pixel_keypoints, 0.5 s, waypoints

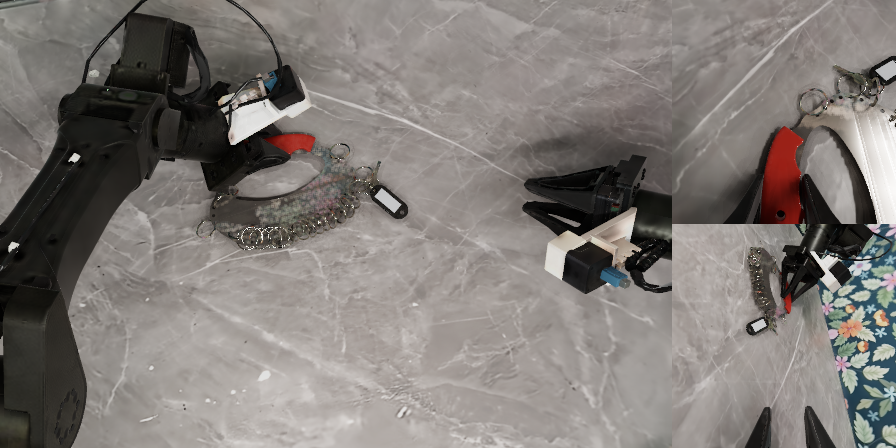R 201 -26 696, -85 -24 48, -5 -85 -52, 22. L -70 -89 805, 66 4 75, 31 90 -31, 29. Camera 754, 0 -31 -95

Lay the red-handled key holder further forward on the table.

R830502499699491502703430498 L353362504441393506436370495
